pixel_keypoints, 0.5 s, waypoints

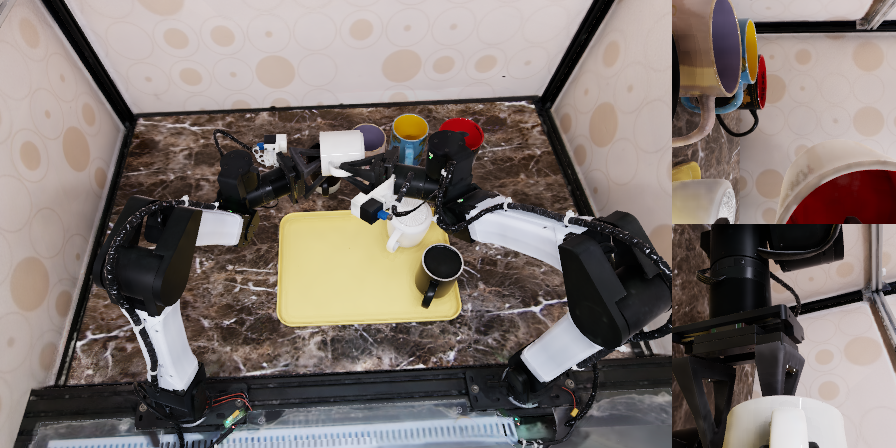R 21 -97 760, -94 -19 28, -4 -75 -66, 15. L -24 -122 841, 88 -41 26, 2 -51 -86, 49. Camera 837, -2 -51 -86

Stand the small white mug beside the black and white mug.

R576438500512429494511415507 L435445502489393501489428506
